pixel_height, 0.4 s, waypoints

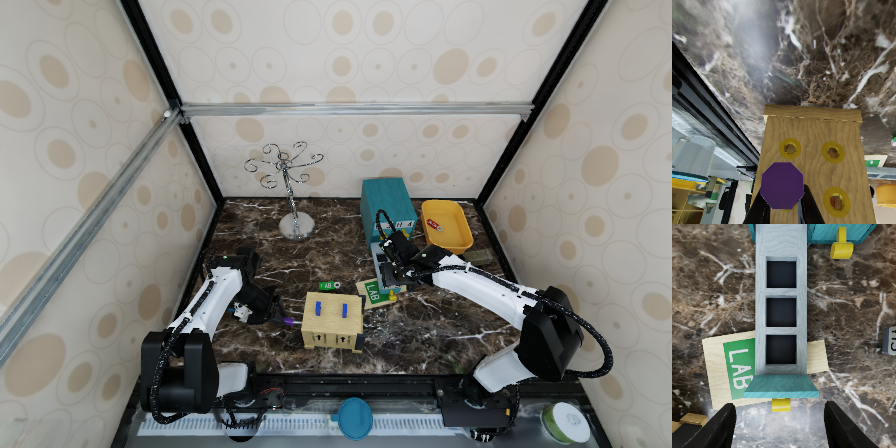R 185 752 433, -3 90 44, 100 -1 9, 59. L -147 763 299, 51 85 -13, 10 10 99, 17. Camera 883, 0 76 65, 100 -1 0

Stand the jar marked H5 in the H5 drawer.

R439263114471504499504 L282319119500500500483
